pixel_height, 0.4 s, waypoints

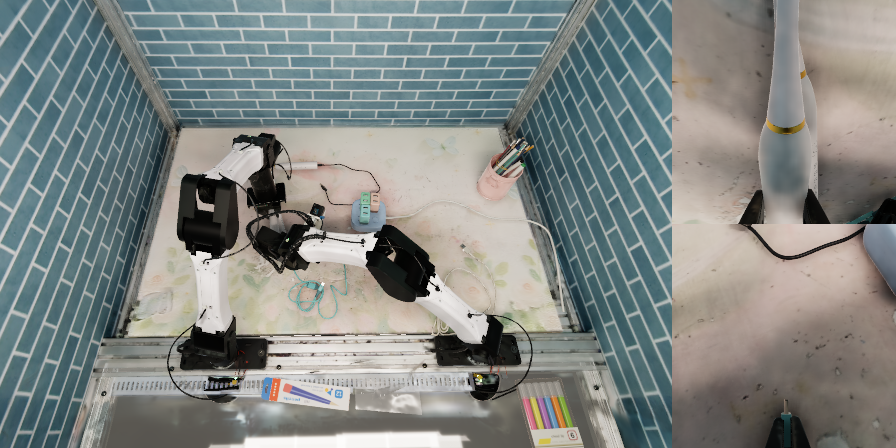R -53 912 468, 21 72 66, 93 7 -36, 4. L -170 883 526, 7 99 -14, 99 -5 16, 23. Camera 930, 1 87 49, 100 -1 0

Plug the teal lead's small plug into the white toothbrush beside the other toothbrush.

R302240076511474507496 L288204092506511485477
